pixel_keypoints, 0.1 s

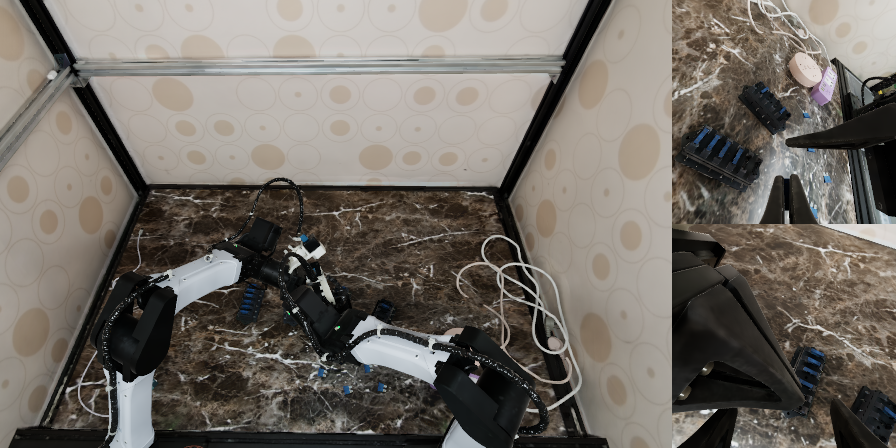R -28 175 894, -8 -17 98, 96 -27 3, 69. L -35 158 902, 88 42 24, 13 29 -95, 4. Camera 929, -1 -62 -79

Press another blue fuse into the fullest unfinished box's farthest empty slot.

R492650499468627500509610500 L438571499486603502485599495
